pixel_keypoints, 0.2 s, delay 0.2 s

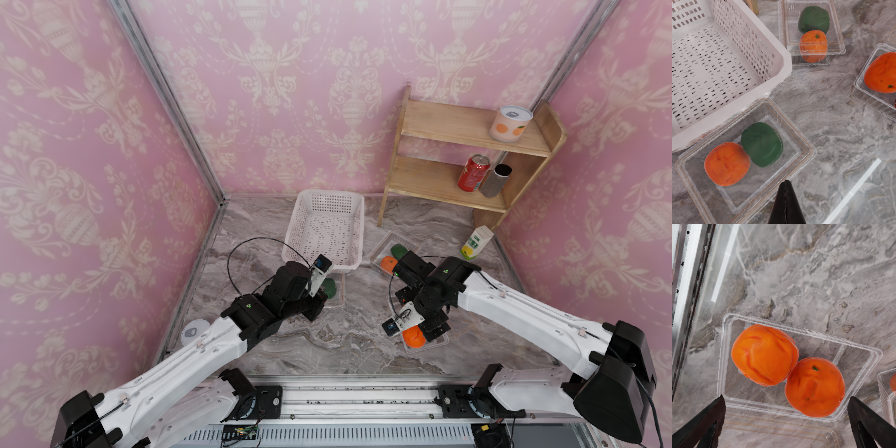R 215 253 669, -1 62 78, -46 -70 55, 90. L -40 180 670, 47 3 88, 76 49 -42, 0. Camera 798, 0 -63 -77

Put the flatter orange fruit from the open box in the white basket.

R595616488588670488575613492 L458616500488602500482596500
